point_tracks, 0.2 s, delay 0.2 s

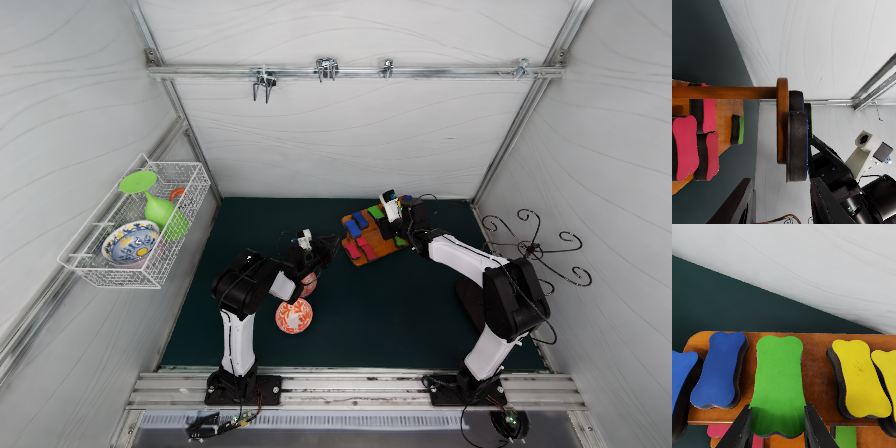R 157 -15 929, -39 -25 88, 89 -35 29, 32. L 1 59 924, 70 -53 48, 2 -65 -76, 40. Camera 875, 0 -66 -75
0: (403.2, 229.0, 0.823)
1: (375.4, 222.1, 0.921)
2: (388.1, 216.9, 0.937)
10: (309.9, 262.6, 0.867)
11: (336.3, 236.0, 0.901)
12: (336.0, 246.6, 0.947)

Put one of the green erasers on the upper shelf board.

0: (403.3, 227.2, 0.821)
1: (376.9, 218.7, 0.921)
2: (387.2, 214.8, 0.932)
10: (309.9, 262.6, 0.867)
11: (336.4, 235.9, 0.901)
12: (336.0, 246.5, 0.947)
